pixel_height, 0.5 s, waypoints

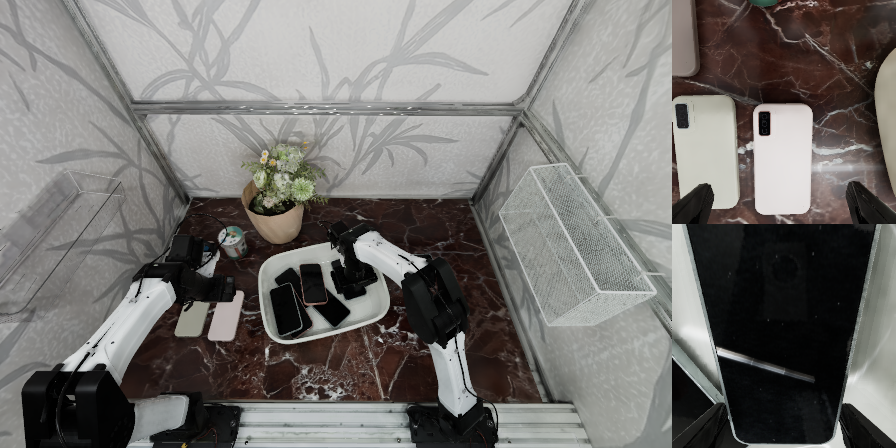R 51 807 402, 1 100 -1, 95 0 32, 72. L -327 734 350, 2 95 32, 100 -2 0, 87. Camera 847, 0 78 62, 100 0 0

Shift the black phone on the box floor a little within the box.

R354291026498500498510 L216292114500500500501
